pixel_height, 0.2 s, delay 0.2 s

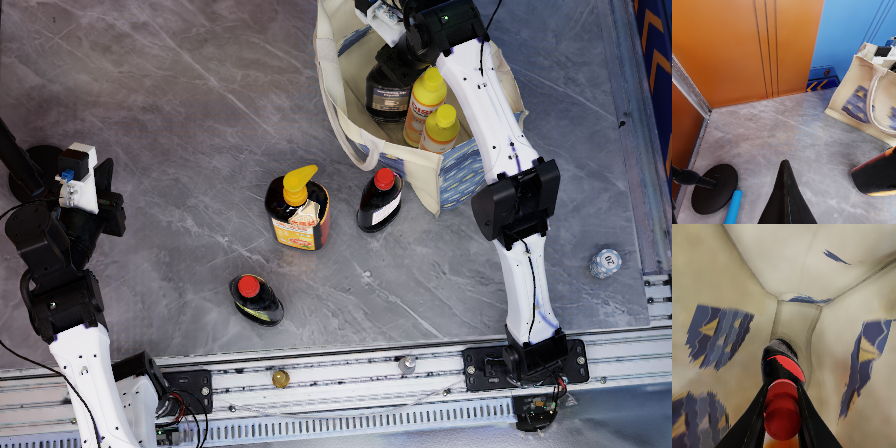R 94 1190 591, -24 94 24, 70 0 71, 24. L -325 1118 391, 21 33 92, 98 -1 -22, 0. Camera 1376, 0 96 27, 100 0 0

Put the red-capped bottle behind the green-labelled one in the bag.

R396064184499500500515 L108168259500500500500
